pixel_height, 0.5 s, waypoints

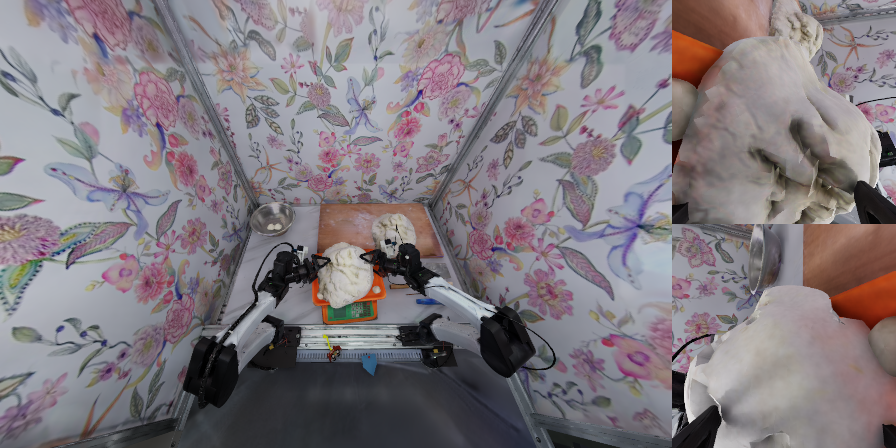R 127 723 380, -84 37 39, 41 91 1, 93. L -52 721 358, 84 33 43, 34 -94 5, 93. Camera 893, 0 78 63, 100 0 0

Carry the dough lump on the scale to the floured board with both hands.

R363262194506488508501 L328265198510513493501
